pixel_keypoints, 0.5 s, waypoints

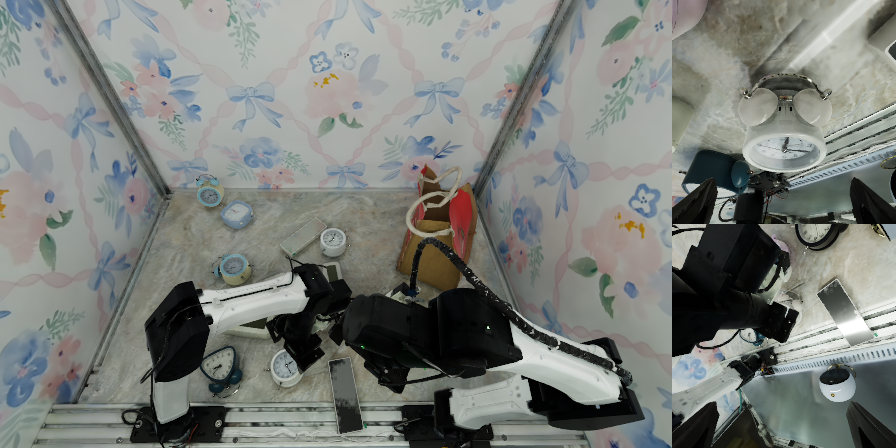R 32 211 551, -44 36 82, 74 66 11, 91. L -109 306 767, -26 78 57, 69 57 -45, 91. Camera 877, 1 -63 -78

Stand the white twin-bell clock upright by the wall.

R561680500493654499543716501 L466662562472732558442678558
